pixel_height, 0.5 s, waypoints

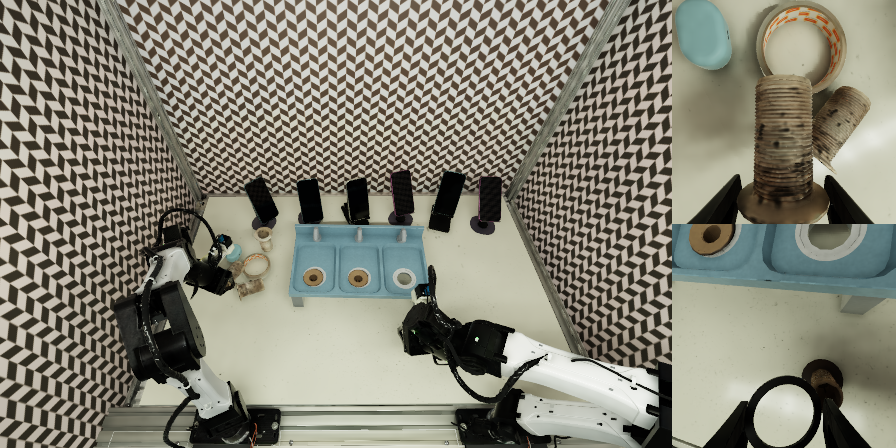R 174 774 298, -25 82 51, 97 19 16, 47. L -323 812 455, 23 93 30, 91 -9 -41, 56. Camera 892, -1 78 63, 100 1 0

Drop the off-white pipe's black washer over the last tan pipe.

R422333106506509487486 L216281077503495506481
